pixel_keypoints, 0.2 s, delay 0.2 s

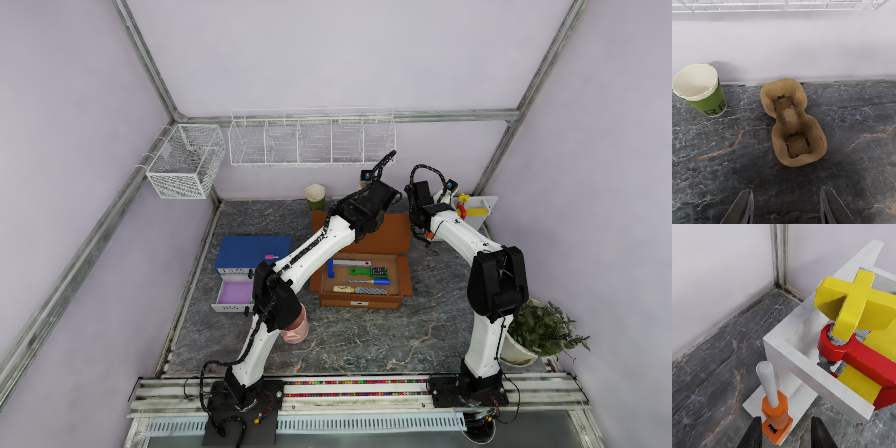R 360 -46 934, 64 -14 75, 67 58 -47, 28. L 86 -54 850, 3 -25 97, 100 1 -3, 40. Camera 888, -1 -63 -77

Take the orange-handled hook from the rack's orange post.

R588488501596476503608488503 L530484546534469538518469537
